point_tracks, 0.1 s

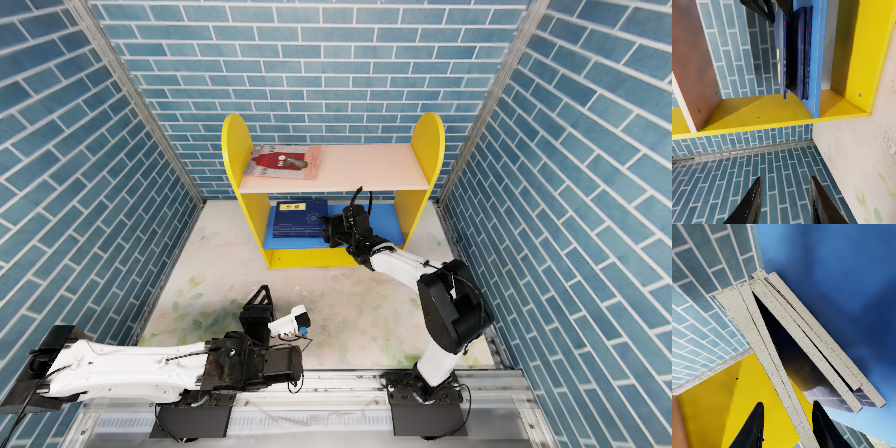R -46 -1 778, -65 -27 71, -2 94 34, 33. L -178 177 582, -5 -65 76, -5 76 64, 35. Camera 801, 1 -64 -77
0: (346.7, 234.4, 0.694)
1: (322.3, 216.2, 0.769)
2: (322.3, 231.1, 0.787)
10: (255.0, 343.4, 0.491)
11: (267.0, 300.0, 0.600)
12: (263.9, 287.6, 0.564)

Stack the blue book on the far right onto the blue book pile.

0: (348.4, 245.2, 0.656)
1: (322.8, 226.4, 0.736)
2: (322.9, 242.2, 0.751)
10: (255.0, 343.5, 0.491)
11: (267.0, 300.0, 0.600)
12: (263.8, 287.6, 0.564)
